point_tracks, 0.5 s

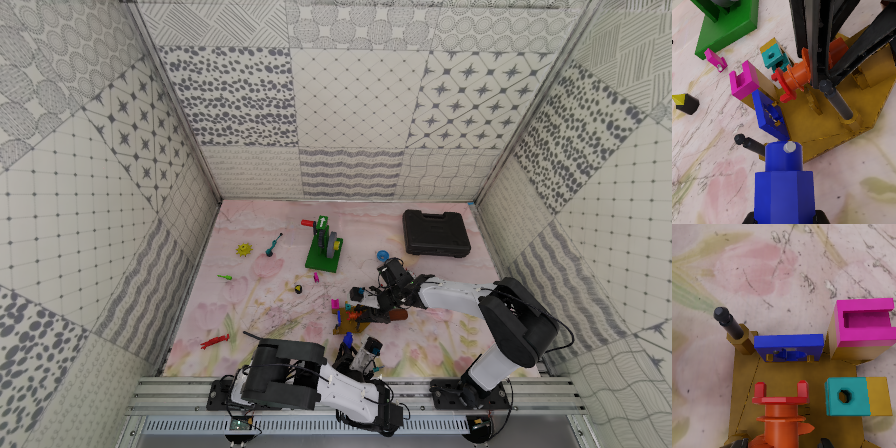R 73 282 848, -72 53 46, -7 -70 71, 29. L 31 353 769, -10 -37 92, 82 49 29, 25. Camera 888, 2 -64 -77
0: (390.4, 299.1, 0.793)
1: (360.3, 321.9, 0.830)
2: (358.3, 307.2, 0.865)
10: (353.8, 388.3, 0.658)
11: (353.4, 351.7, 0.775)
12: (340.4, 346.0, 0.762)

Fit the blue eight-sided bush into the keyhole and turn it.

0: (390.1, 300.4, 0.806)
1: (359.8, 318.2, 0.854)
2: (359.0, 312.3, 0.868)
10: (353.9, 388.3, 0.658)
11: (350.0, 350.1, 0.772)
12: (344.1, 347.5, 0.766)
